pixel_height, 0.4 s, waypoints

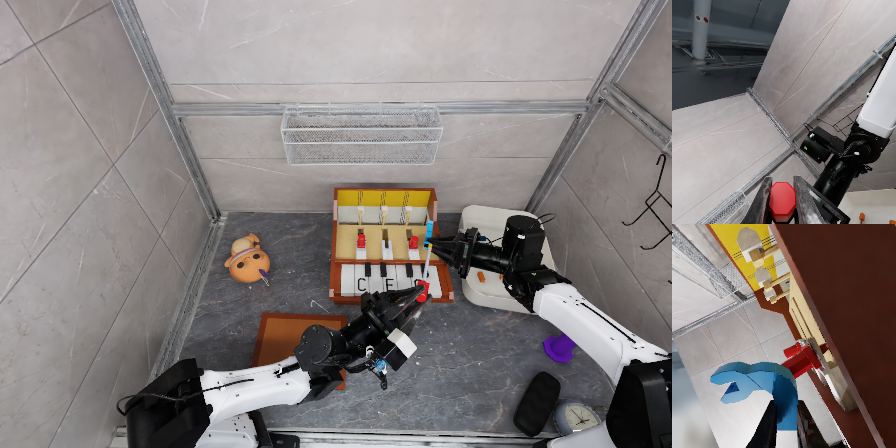R 210 595 479, -87 18 46, -4 90 -43, 15. L 130 484 281, 78 -54 31, 62 63 -47, 16. Camera 877, -2 73 68, 100 2 0

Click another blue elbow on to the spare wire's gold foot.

R435241311508501502485 L420298386497499500484
